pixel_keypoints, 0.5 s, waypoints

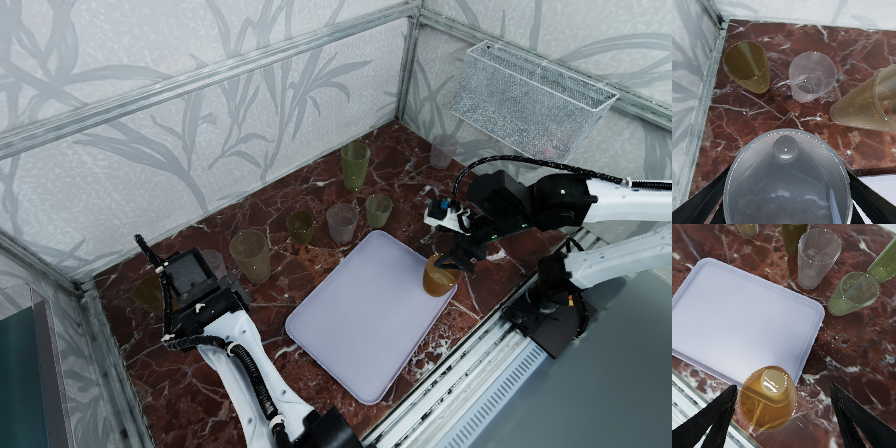R 236 48 724, -55 37 75, 27 -77 57, 94. L -248 162 638, -40 18 90, 71 -56 42, 82. Camera 759, 0 -60 -80

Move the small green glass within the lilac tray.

R599446644555495647574449631 L461583502485567494438578545
